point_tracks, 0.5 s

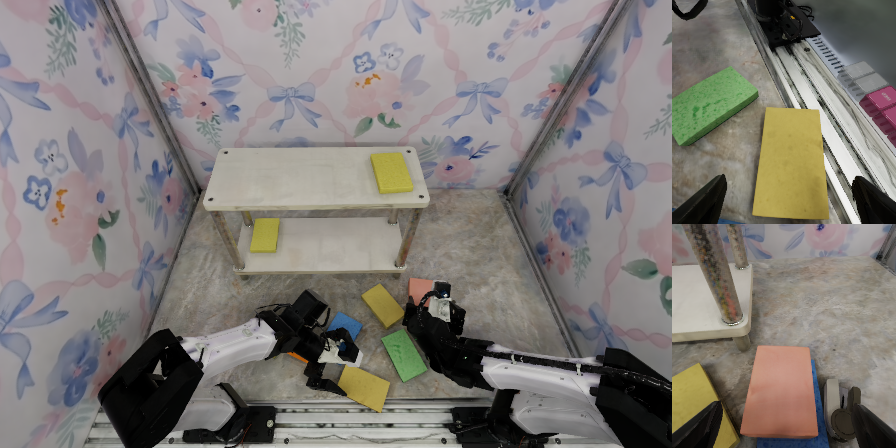R 242 203 839, 11 -43 90, 99 9 -8, 91. L 29 340 751, 76 60 25, -37 71 -60, 91. Camera 872, 0 -63 -78
0: (437.7, 337.0, 0.731)
1: (408.1, 300.4, 0.843)
2: (451.9, 305.1, 0.834)
10: (307.9, 344.5, 0.721)
11: (339.8, 395.7, 0.718)
12: (356.3, 348.6, 0.785)

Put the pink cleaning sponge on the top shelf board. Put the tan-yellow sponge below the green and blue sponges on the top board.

0: (437.8, 337.0, 0.731)
1: (408.0, 300.3, 0.843)
2: (452.0, 305.1, 0.834)
10: (306.9, 346.3, 0.720)
11: (337.3, 398.3, 0.718)
12: (355.3, 350.8, 0.783)
